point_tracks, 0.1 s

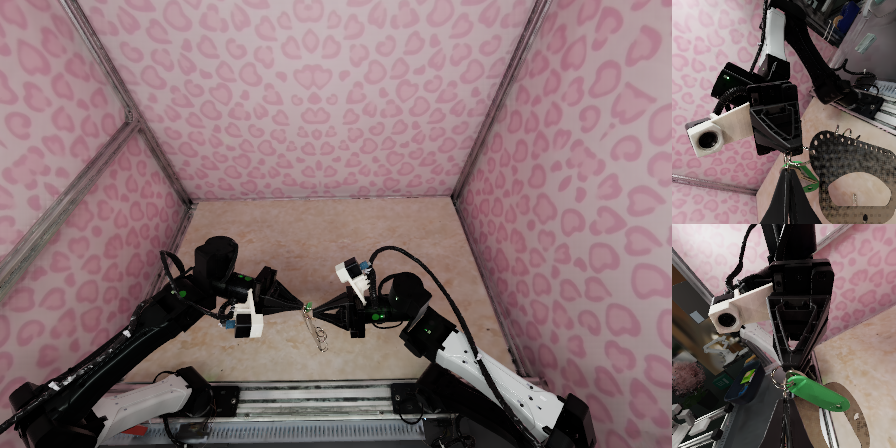R -35 185 588, -100 6 -4, -5 -27 96, 2. L -82 168 587, 96 27 -2, -25 91 34, 2. Camera 885, -1 -64 -77
0: (376.3, 308.9, 0.593)
1: (319.3, 315.7, 0.578)
2: (319.3, 309.8, 0.599)
10: (241.7, 288.6, 0.590)
11: (295.6, 308.8, 0.591)
12: (297.7, 300.4, 0.584)

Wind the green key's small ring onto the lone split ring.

0: (377.0, 310.0, 0.597)
1: (320.4, 316.8, 0.580)
2: (320.2, 311.3, 0.599)
10: (241.5, 295.4, 0.593)
11: (296.5, 310.6, 0.592)
12: (297.6, 302.7, 0.585)
